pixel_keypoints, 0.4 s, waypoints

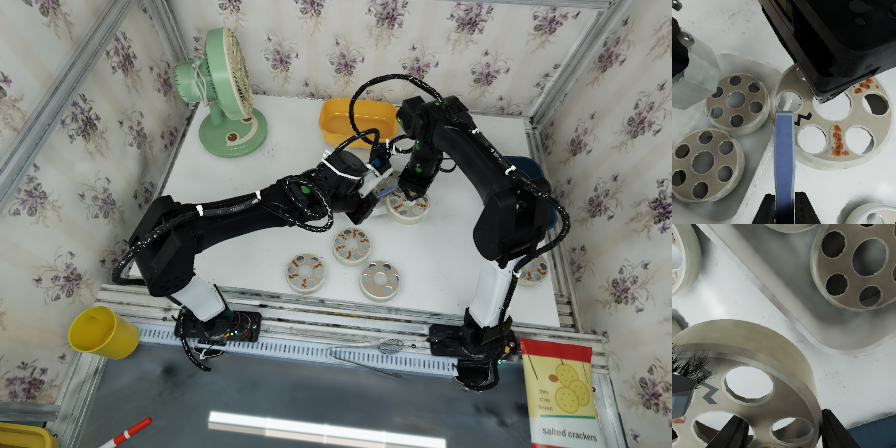R 191 -81 892, 0 49 87, 51 -75 42, 40. L 86 -59 851, 63 -5 78, 56 72 -41, 10. Camera 894, 0 -49 -87

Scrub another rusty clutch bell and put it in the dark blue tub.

R590405498577456508582448488 L491479466530483469525474465
